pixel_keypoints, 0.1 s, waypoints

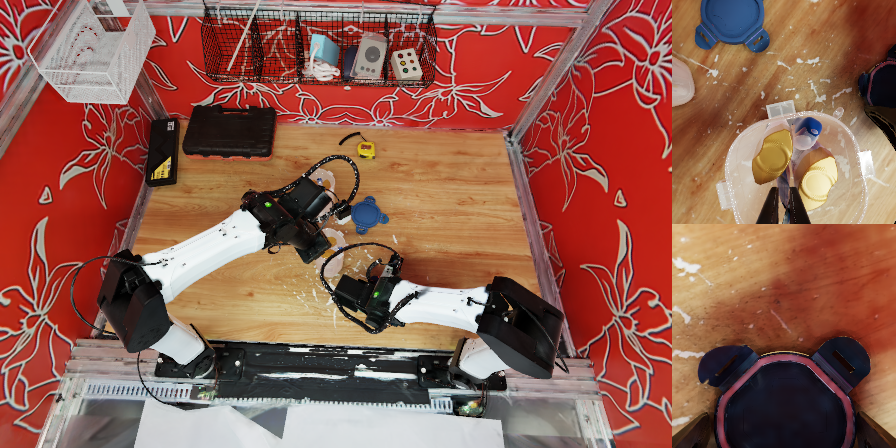R 115 190 914, 15 8 99, 93 34 -17, 93. L -37 50 850, 34 27 90, 53 74 -42, 6. Camera 908, 1 -48 -88

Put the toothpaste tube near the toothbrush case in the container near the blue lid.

R544622500527601498564622501 L462513500488541497480521503
